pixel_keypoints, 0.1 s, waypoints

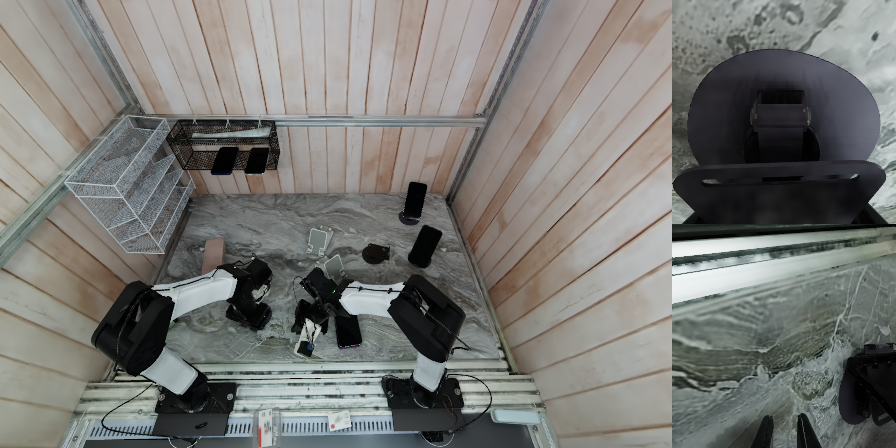R -117 314 832, -63 63 46, -77 -56 -30, 14. L -262 308 875, -4 70 71, 94 27 -21, 69. Camera 888, 0 -64 -77

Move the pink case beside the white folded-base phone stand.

R490637411481690405456673402 L402614468424654468396638470
